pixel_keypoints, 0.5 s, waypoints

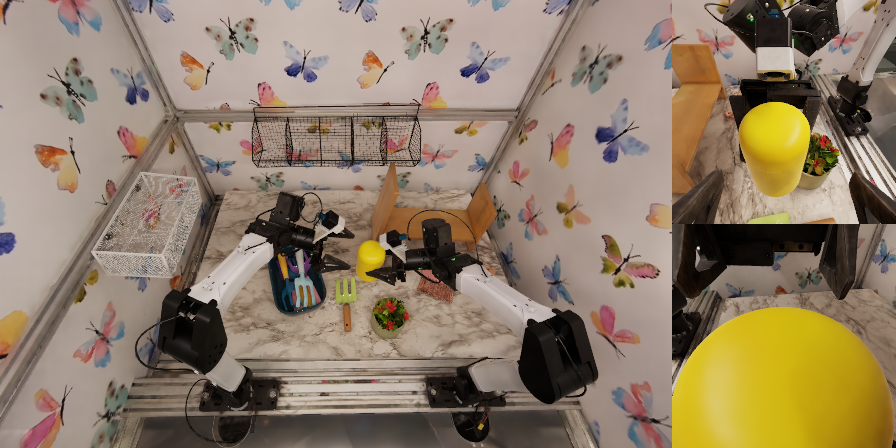R 99 103 771, -95 10 30, 12 -77 62, 71. L 26 68 722, 95 28 14, -13 77 -63, 93. Camera 902, 0 -62 -79

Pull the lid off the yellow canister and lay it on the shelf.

R581552500535568517536545484 L483525504527569510528515509
